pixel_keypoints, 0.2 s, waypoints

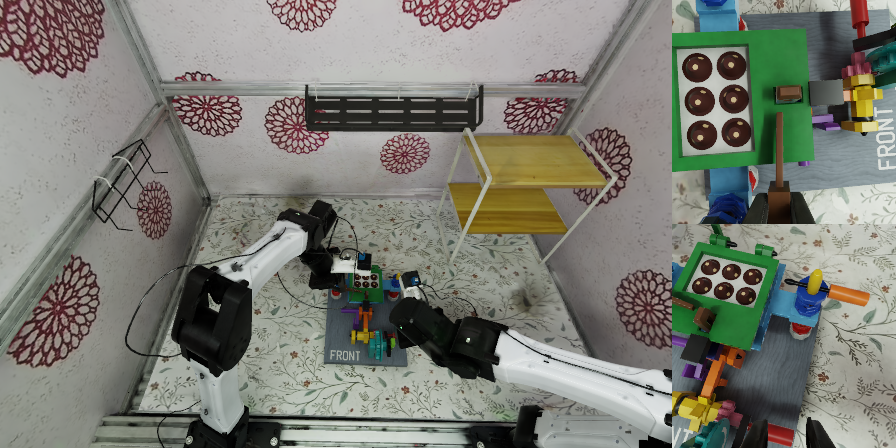R 160 207 716, -14 -3 99, 98 -17 13, 25. L 11 155 784, 45 65 61, -12 73 -68, 10. Camera 833, -1 -65 -76

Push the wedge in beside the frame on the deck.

R592665500561637501578632499 L481555491505601493506590484
